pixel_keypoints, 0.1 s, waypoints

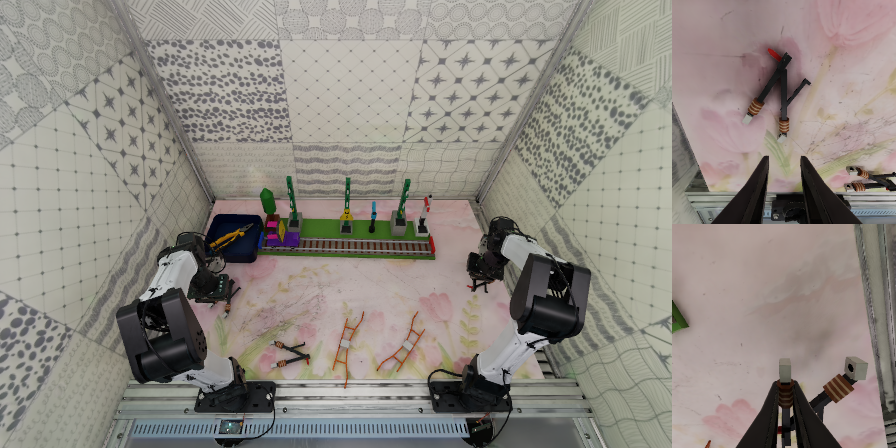R 459 171 932, 4 51 86, 94 28 -20, 15. L -350 223 847, 3 60 80, 100 -9 3, 33. Camera 878, 0 -64 -76

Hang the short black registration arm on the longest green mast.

R644530391608546394613551406 L368584501392609500377612501
